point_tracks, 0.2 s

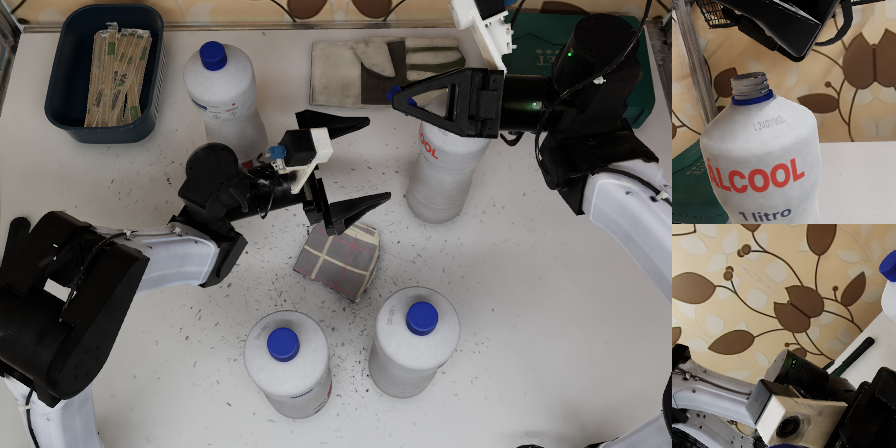R 71 -128 639, -100 -4 3, 4 -24 97, 30. L 39 -76 739, 97 -25 -1, 24 94 -25, 90. Camera 854, -1 -40 -92
0: (522.2, 103.8, 0.636)
1: (406.8, 100.7, 0.615)
2: (403.2, 98.4, 0.664)
10: (271.7, 185.9, 0.741)
11: (381.1, 203.1, 0.725)
12: (357.5, 118.9, 0.753)

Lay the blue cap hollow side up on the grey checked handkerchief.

0: (527.9, 100.6, 0.614)
1: (410.5, 86.1, 0.593)
2: (406.0, 86.0, 0.625)
10: (257.5, 185.3, 0.701)
11: (374.4, 190.9, 0.691)
12: (338.6, 102.2, 0.706)
